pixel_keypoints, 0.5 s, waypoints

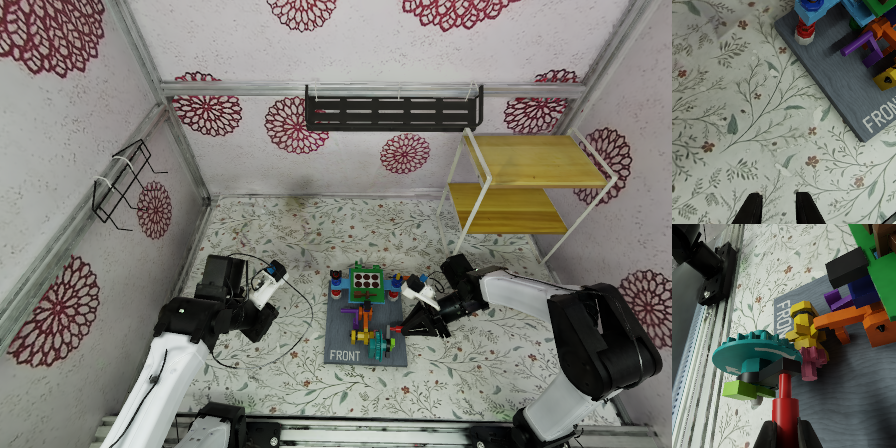R 169 251 751, -85 49 21, 6 -30 95, 14. L -146 193 686, 34 23 91, 78 47 -41, 18. Camera 833, -1 -65 -76

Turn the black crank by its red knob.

R612631534568665542567657523 L400634500439638502429625498
